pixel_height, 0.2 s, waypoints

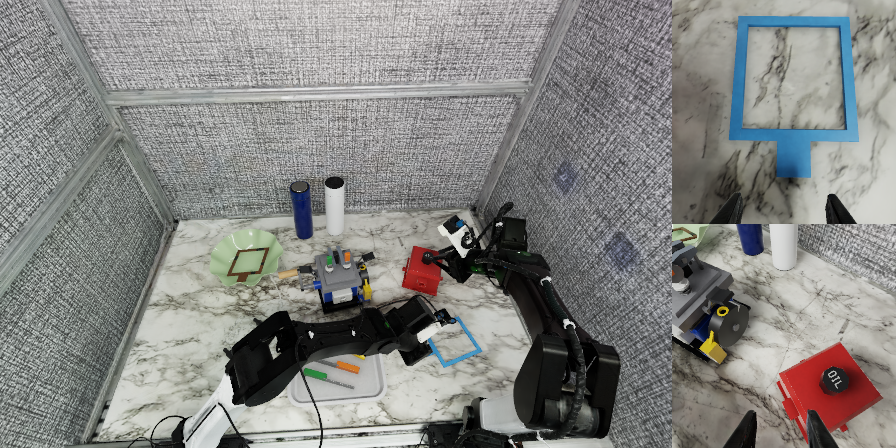R 264 673 510, -56 59 58, 73 2 68, 29. L 215 831 348, 56 80 21, 36 -1 -93, 48. Camera 885, 0 73 68, 100 1 0

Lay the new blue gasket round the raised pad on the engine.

R440257214500500500499 L426345050502500498501
